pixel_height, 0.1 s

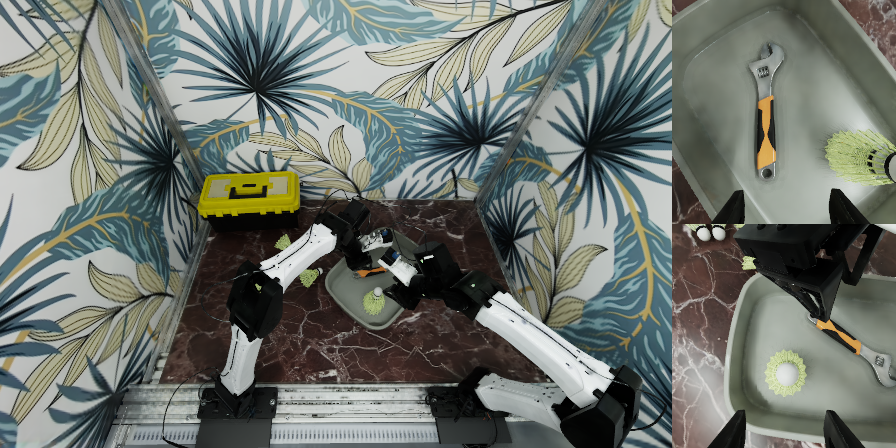R 161 693 335, -50 77 39, 62 0 79, 49. L 104 745 446, 49 87 10, 21 0 -98, 49. Camera 897, 1 79 62, 100 -2 0

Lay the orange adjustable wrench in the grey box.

R392286204500500500501 L366261146499500501501
